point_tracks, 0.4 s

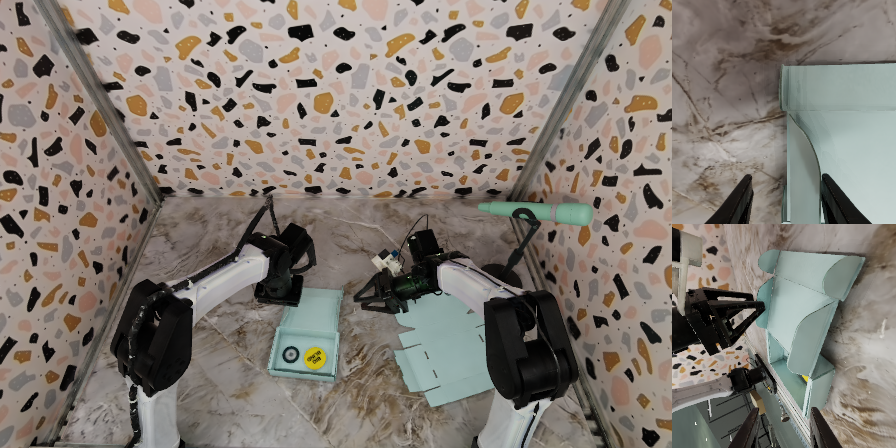R 63 179 826, -87 37 34, 50 60 62, 35. L -131 188 880, -2 55 84, 99 11 -4, 45. Camera 859, -1 -65 -76
0: (411.7, 285.0, 0.786)
1: (357.6, 295.6, 0.810)
2: (368.4, 306.6, 0.843)
10: (277.4, 280.0, 0.780)
11: (296.1, 301.9, 0.878)
12: (269.9, 298.9, 0.881)

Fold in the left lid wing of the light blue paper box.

0: (411.6, 284.7, 0.786)
1: (357.3, 295.0, 0.809)
2: (368.2, 306.3, 0.844)
10: (277.7, 280.1, 0.783)
11: (295.8, 303.9, 0.879)
12: (269.5, 300.6, 0.882)
